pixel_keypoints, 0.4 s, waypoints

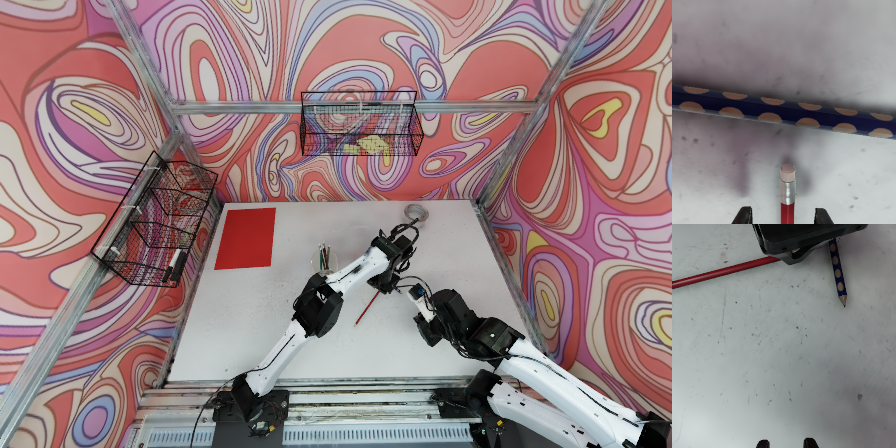R 237 267 782, -29 13 95, 81 -49 31, 15. L 150 219 947, 4 60 80, 80 46 -38, 26. Camera 904, -1 -62 -78

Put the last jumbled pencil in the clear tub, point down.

R611654500580645502586636498 L547573513550604510536591514
